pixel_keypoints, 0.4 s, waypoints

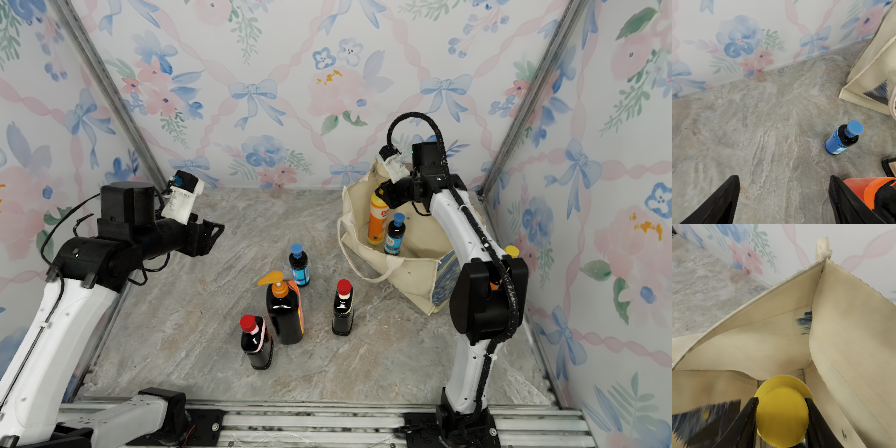R 130 -92 886, -44 -8 89, 82 -44 37, 31. L -273 0 688, 30 -20 93, 92 30 -23, 65. Camera 856, 0 -64 -77

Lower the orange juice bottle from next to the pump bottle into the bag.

R576450505545456511551452499 L326520500387508501355492499
